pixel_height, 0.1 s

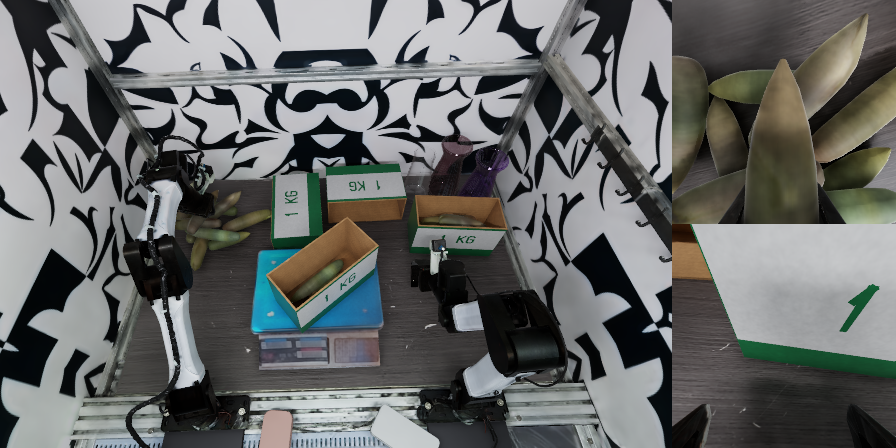R 263 907 489, -4 52 85, 100 -6 8, 91. L -406 853 646, 6 94 33, 97 2 -25, 36. Camera 959, -1 82 57, 100 1 0

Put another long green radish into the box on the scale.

R430264052500500500500 L209202180508508498464
